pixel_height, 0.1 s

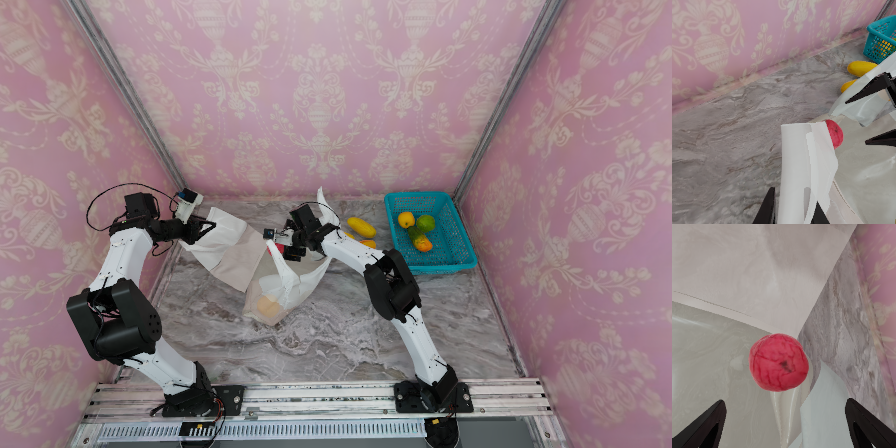R -175 775 554, -64 67 37, 7 -43 90, 86. L -386 660 540, 56 55 62, 79 -12 -60, 17. Camera 880, 0 77 63, 100 0 0

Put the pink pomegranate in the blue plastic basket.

R286245080500501498501 L210224220500500500495
